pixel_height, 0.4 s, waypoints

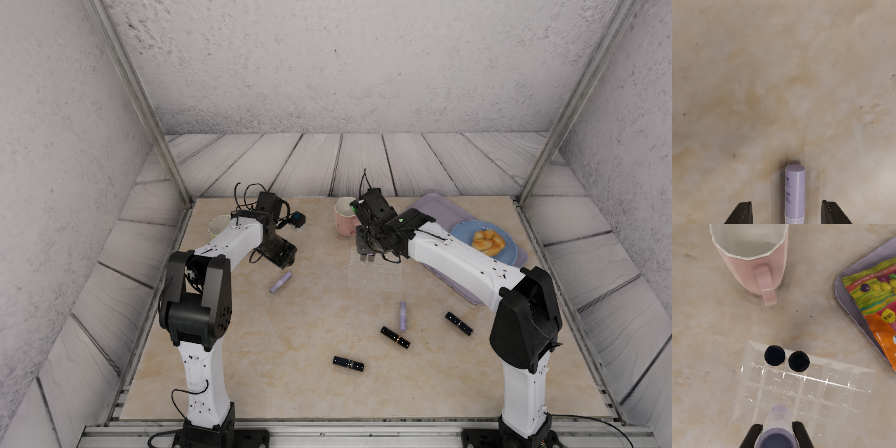R 90 698 558, -7 79 61, 100 1 10, 15. L -143 806 578, 20 94 29, 80 2 -60, 34. Camera 887, 0 75 66, 100 0 0

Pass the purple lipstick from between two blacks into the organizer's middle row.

R374239179502505499485 L284268052492502504501
